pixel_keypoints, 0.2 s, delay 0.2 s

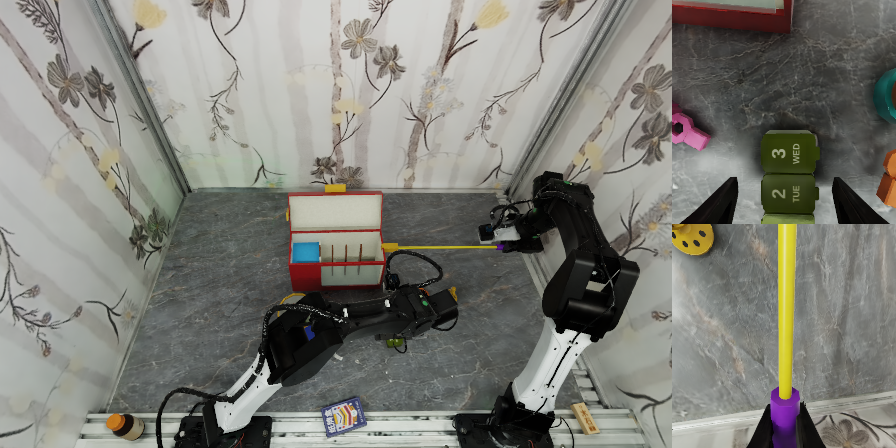R 461 62 931, -12 50 86, -2 -87 50, 15. L 143 259 889, -9 31 95, 99 -9 12, 70. Camera 891, 1 -63 -77

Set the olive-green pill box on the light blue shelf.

R696501500670539504668529496 L568650511572649509539656511
